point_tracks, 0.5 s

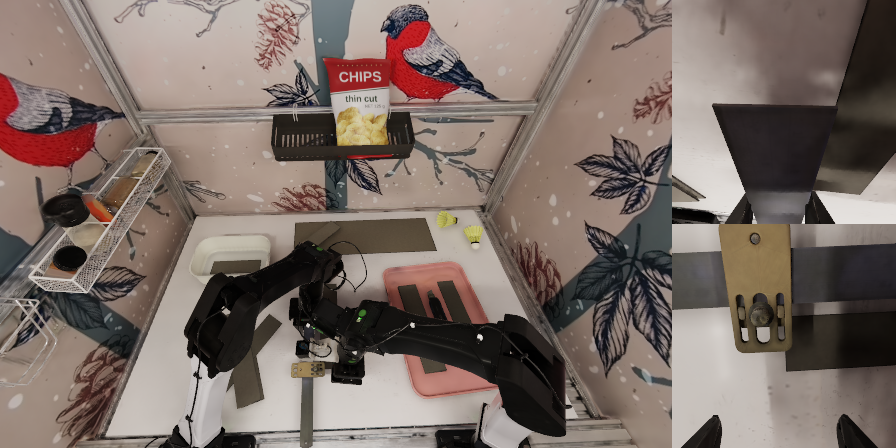R 14 333 697, -18 64 75, 2 -75 66, 65. L -72 285 770, -8 87 49, 99 4 10, 27. Camera 811, -1 -68 -73
0: (352.8, 346.0, 0.607)
1: (341.6, 382.1, 0.669)
2: (341.9, 344.2, 0.725)
10: (310.6, 297.6, 0.711)
11: (317.8, 331.2, 0.772)
12: (300.0, 331.2, 0.767)

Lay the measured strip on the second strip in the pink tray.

0: (352.7, 314.2, 0.661)
1: (333.7, 341.3, 0.736)
2: (354.4, 316.6, 0.780)
10: (263.3, 291.9, 0.688)
11: (272.5, 325.5, 0.753)
12: (259.6, 325.4, 0.750)
